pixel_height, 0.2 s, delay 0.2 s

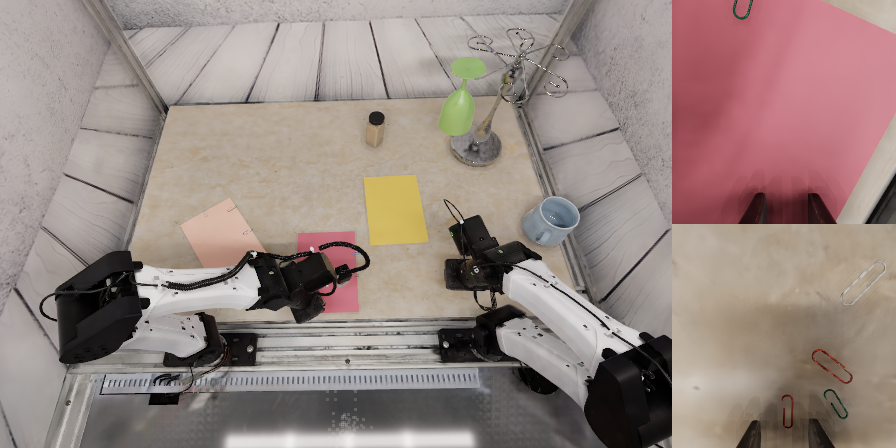R 275 804 278, 4 97 24, 100 -3 -4, 29. L -68 810 229, 25 96 16, 43 4 -90, 22. Camera 825, -2 88 47, 100 2 0

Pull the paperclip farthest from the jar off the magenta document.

R458277024502500503501 L312305000495502504499
